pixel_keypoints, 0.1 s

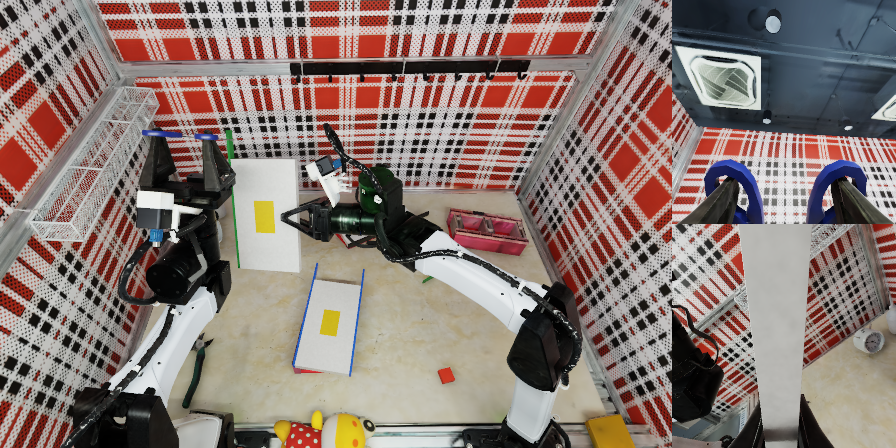R -89 -15 687, -98 -4 19, 20 -26 94, 16. L -209 -116 491, 4 -89 -45, 99 8 -8, 65. Camera 890, -1 -63 -77

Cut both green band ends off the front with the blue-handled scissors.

R514489494450483501454480479 L360491500380377500318371500
